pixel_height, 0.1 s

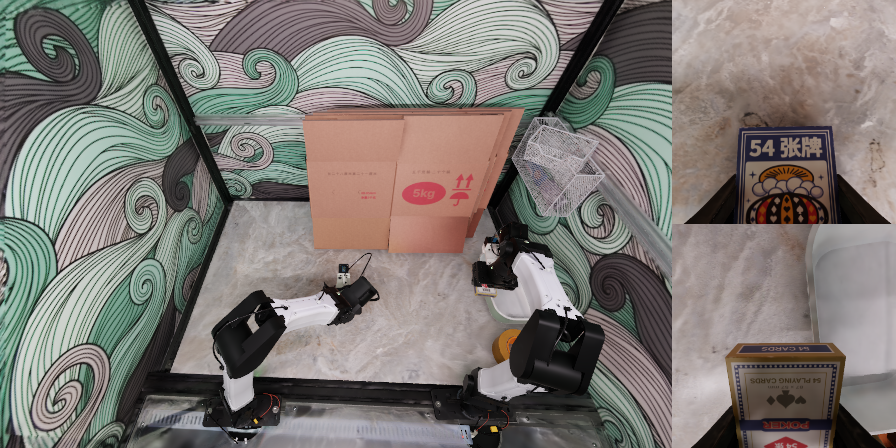R 428 788 415, 5 98 22, 99 -1 -15, 57. L 3 875 409, -1 82 58, 100 2 -1, 61. Camera 911, -2 77 64, 100 2 0

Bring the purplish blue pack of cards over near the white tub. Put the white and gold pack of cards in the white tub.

R493274133508491501490 L349295045513496497490
